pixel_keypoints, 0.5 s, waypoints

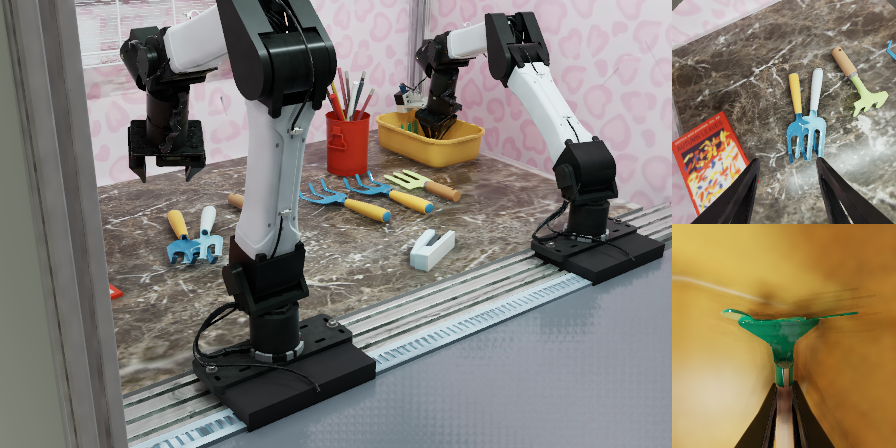R 227 -196 1818, -5 73 68, 64 -50 58, 16. L -259 -78 1197, -19 56 81, 97 -3 25, 58. Camera 562, 1 -92 -40

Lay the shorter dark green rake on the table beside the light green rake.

R608274485597344488601338483 L333345500356424500307425501
